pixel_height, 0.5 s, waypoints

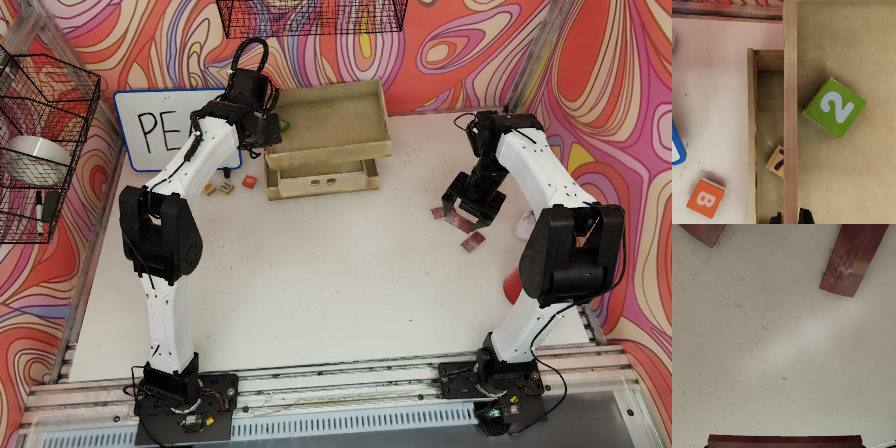R 251 733 448, -13 99 -10, 81 5 -59, 58. L -178 703 666, 4 80 59, 99 -9 6, 6. Camera 870, -2 86 51, 100 2 0

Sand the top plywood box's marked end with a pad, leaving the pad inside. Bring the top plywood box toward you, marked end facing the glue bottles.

R472211174510484499459 L261112273511512488494
